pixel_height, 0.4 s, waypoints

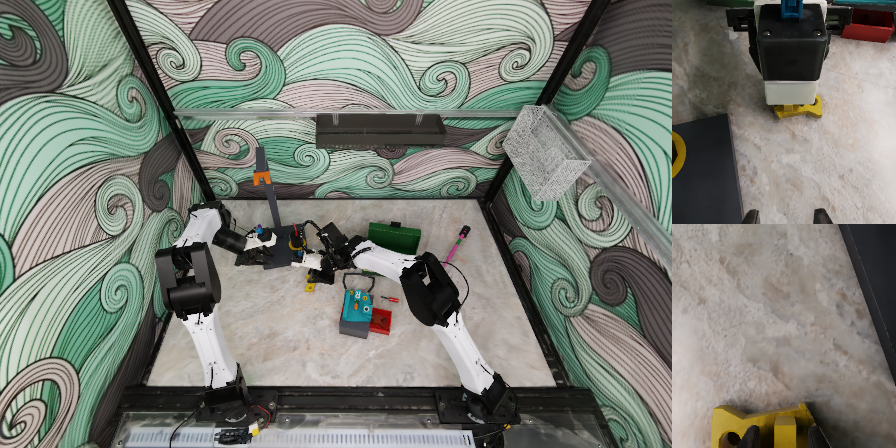R -86 848 486, -62 79 3, 5 0 100, 26. L -207 752 494, 74 67 -3, -5 1 -100, 29. Camera 879, 0 77 64, 100 0 0

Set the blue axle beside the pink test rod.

R310276033501500501501 L270259127500500500501
